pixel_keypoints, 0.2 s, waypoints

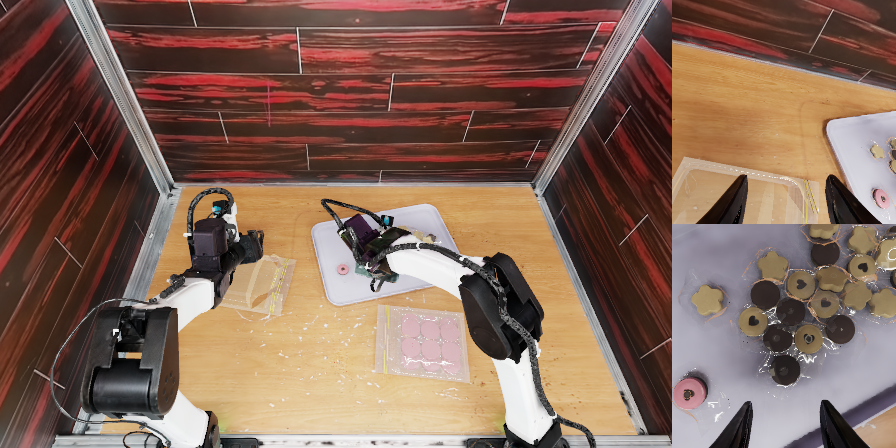R 107 107 987, 14 18 97, 97 19 -18, 46. L -207 30 950, 20 -36 91, 95 -15 -27, 53. Camera 899, 0 -63 -78

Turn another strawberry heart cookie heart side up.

R541558502529559503557568502 L391551500429515499400522501
